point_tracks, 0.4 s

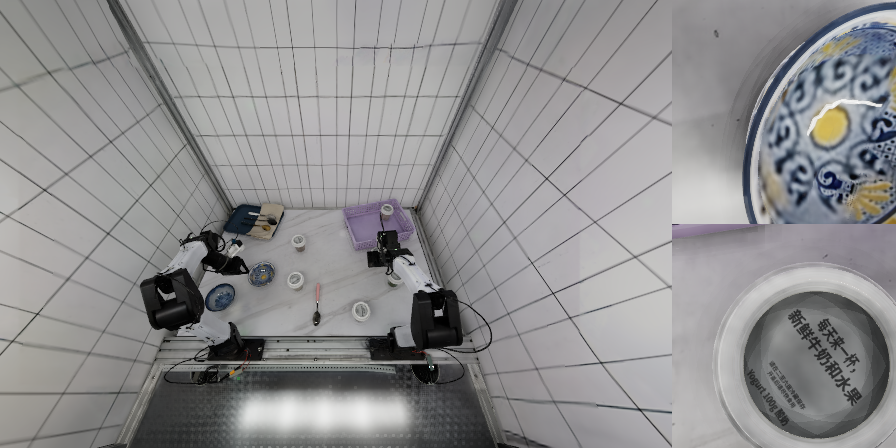R 201 158 913, -3 19 98, 100 -7 5, 90. L -405 207 873, 40 52 76, 91 -15 -38, 40. Camera 901, 0 -64 -77
0: (387.7, 258.2, 0.795)
1: (368.2, 259.8, 0.910)
2: (392.0, 258.0, 0.916)
10: (219.6, 261.3, 0.782)
11: (247.9, 271.4, 0.862)
12: (237.7, 272.2, 0.884)

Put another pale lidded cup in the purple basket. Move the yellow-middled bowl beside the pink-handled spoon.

0: (385.4, 254.9, 0.840)
1: (367.1, 254.7, 0.958)
2: (389.9, 253.3, 0.961)
10: (228.7, 264.5, 0.822)
11: (254.9, 272.7, 0.907)
12: (244.6, 273.4, 0.928)
